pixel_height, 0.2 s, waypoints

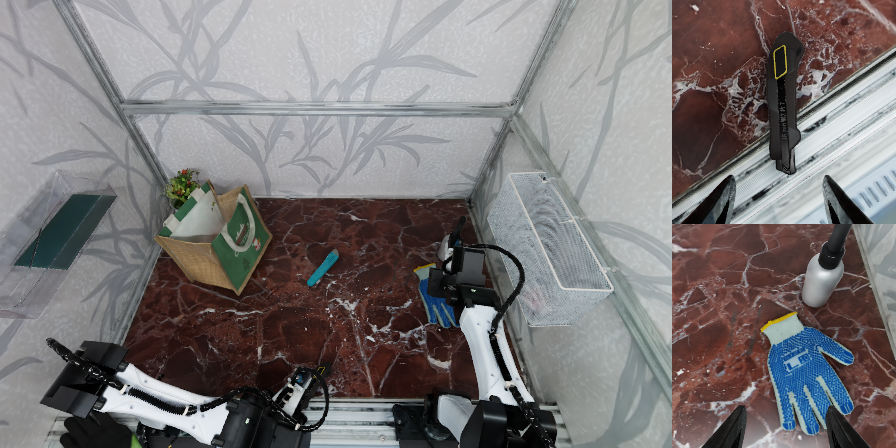R 290 764 427, 9 77 63, 99 0 -14, 58. L -102 855 140, 25 88 40, 83 2 -56, 61. Camera 929, 0 78 63, 100 0 0

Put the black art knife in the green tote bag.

R444279165500500500499 L295406069504499495501
